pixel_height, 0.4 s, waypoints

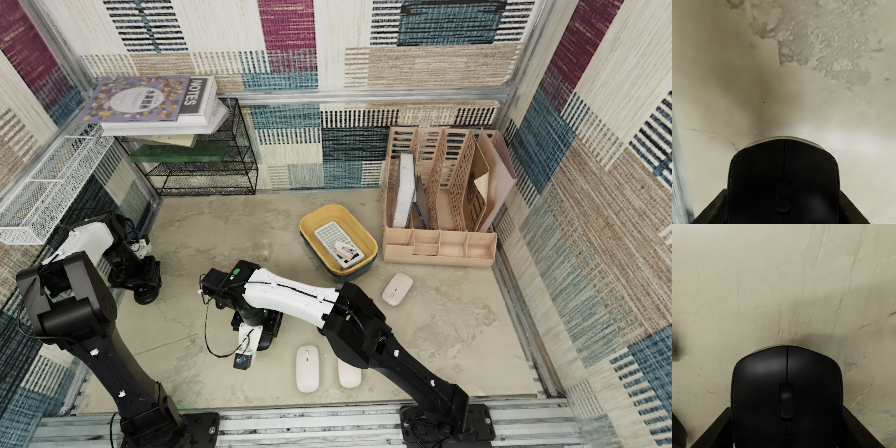R -194 810 318, -1 100 1, -99 -1 16, 60. L -533 807 446, 0 100 -1, 99 0 16, 60. Camera 875, -1 78 63, 100 1 0

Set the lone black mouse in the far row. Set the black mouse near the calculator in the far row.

R264329078499499499459 L145285076499500500460
